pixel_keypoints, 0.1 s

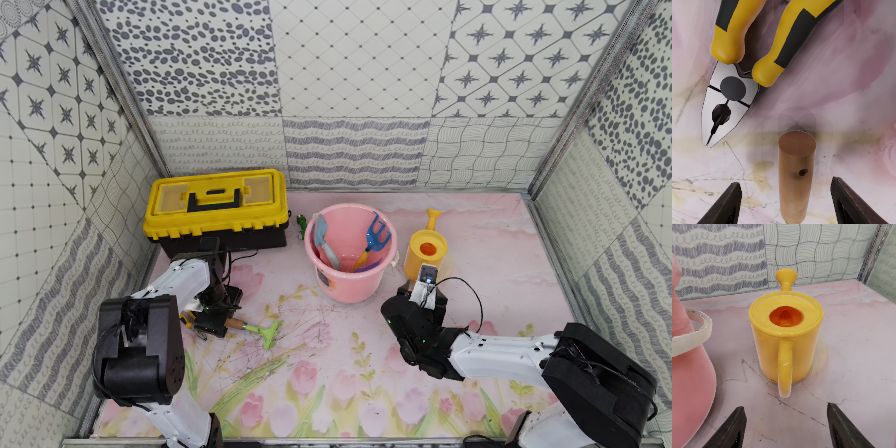R 196 148 877, 25 -48 84, 97 19 -18, 61. L -264 234 915, 0 63 78, 24 -75 61, 67. Camera 889, 0 -63 -78

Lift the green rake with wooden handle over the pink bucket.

R581651500566589501604602499 L382612516401622515385675511
